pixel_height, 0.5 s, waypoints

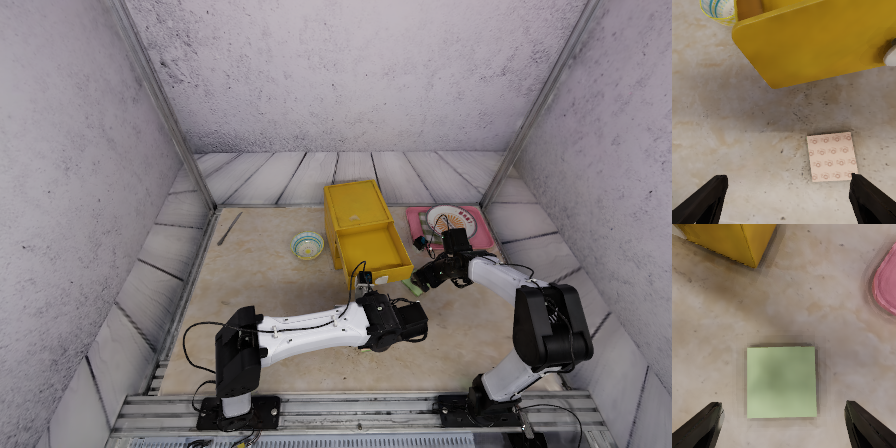R 287 810 498, -28 87 40, 81 0 58, 86. L 53 711 316, -16 80 58, 99 15 6, 86. Camera 884, 0 75 66, 100 0 0

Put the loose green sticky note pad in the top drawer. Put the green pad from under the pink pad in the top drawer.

R423274071499498501501 L373327085509491485501
